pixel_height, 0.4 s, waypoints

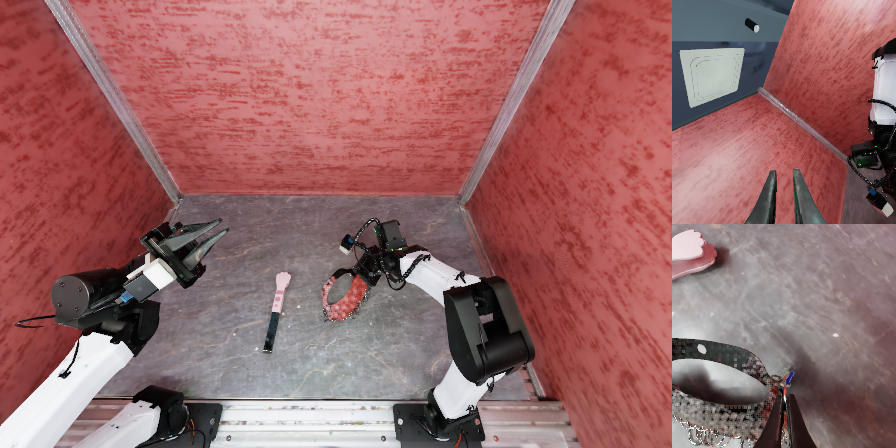R 69 726 423, -49 81 33, 52 -3 86, 2. L -184 342 269, 86 -41 31, 51 75 -42, 12. Camera 798, 1 77 64, 100 -1 0

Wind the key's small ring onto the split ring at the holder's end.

R359279039491500493498 L217229456500500500501
